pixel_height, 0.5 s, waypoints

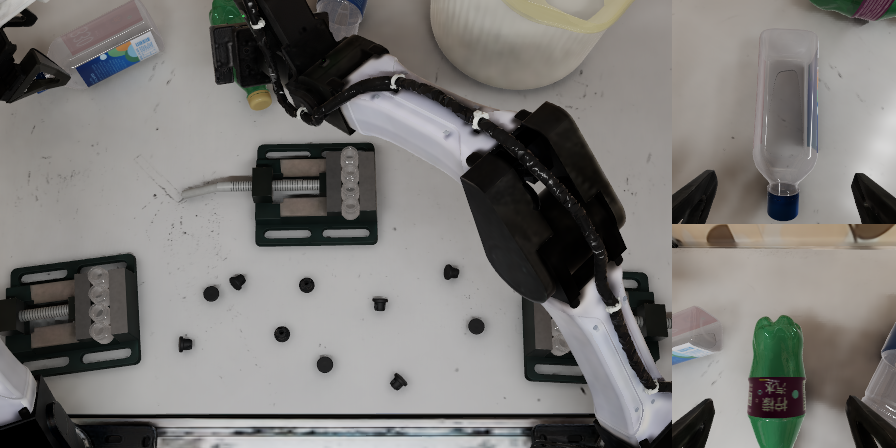R -100 796 517, -39 65 65, 92 24 31, 94. L -362 798 506, 51 81 29, 52 -2 -85, 94. Camera 878, -1 94 33, 100 1 0

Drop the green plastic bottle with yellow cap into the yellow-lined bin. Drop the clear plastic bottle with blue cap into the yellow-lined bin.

R250041076498498502500
